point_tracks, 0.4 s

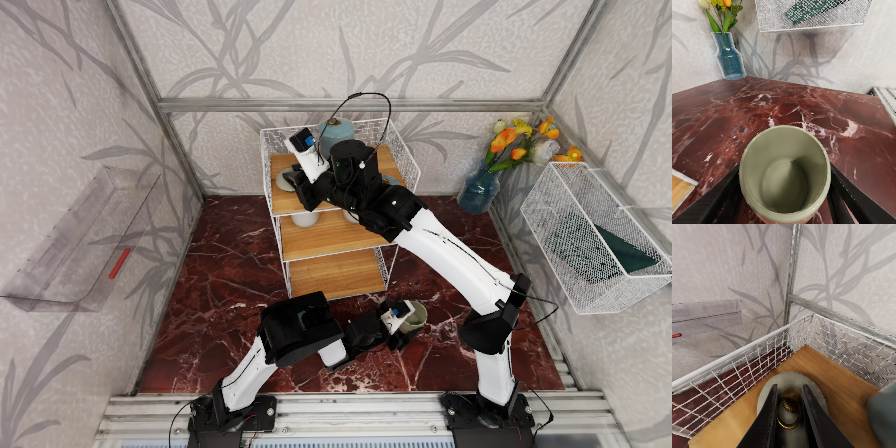R -92 -106 645, -76 -34 56, 62 -66 43, 25. L 203 258 847, 87 -22 45, 46 69 -55, 74. Camera 880, 1 -63 -77
0: (335.4, 189.5, 0.578)
1: (284.8, 180.0, 0.635)
2: (299.4, 167.3, 0.655)
10: (374.3, 334.4, 0.793)
11: (420.2, 333.0, 0.821)
12: (399.7, 303.3, 0.873)

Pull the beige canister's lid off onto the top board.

0: (336.7, 189.4, 0.578)
1: (290.3, 176.1, 0.641)
2: (296.8, 170.6, 0.650)
10: (373.4, 336.3, 0.797)
11: (417.0, 331.6, 0.832)
12: (398.8, 306.7, 0.877)
